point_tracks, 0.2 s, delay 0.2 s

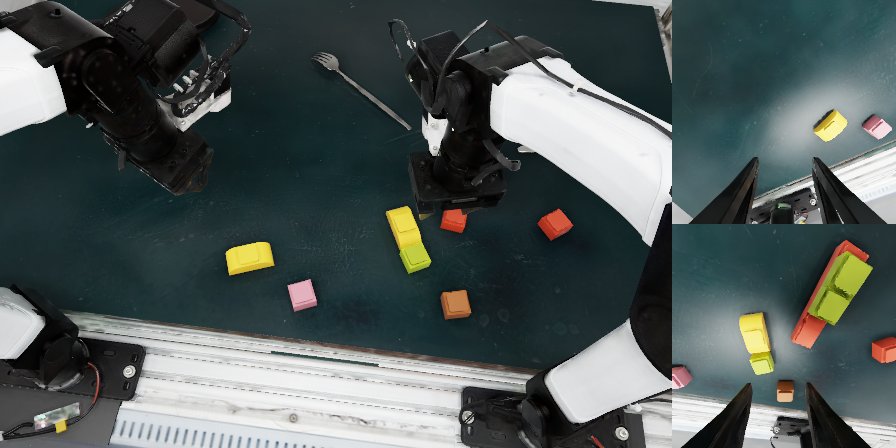R 139 -21 688, -1 44 90, 99 -11 6, 51. L -193 -67 667, 10 31 95, 80 53 -26, 54. Camera 700, 1 -45 -89
0: (464.5, 156.1, 0.580)
1: (416.5, 210.6, 0.685)
2: (470.5, 204.6, 0.690)
10: (139.6, 124.2, 0.554)
11: (204.3, 186.1, 0.658)
12: (161.3, 156.1, 0.677)

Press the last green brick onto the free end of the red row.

0: (438.5, 201.2, 0.597)
1: (397.7, 254.9, 0.697)
2: (446.8, 237.4, 0.709)
10: (139.5, 124.1, 0.554)
11: (204.0, 186.0, 0.658)
12: (161.2, 156.2, 0.677)
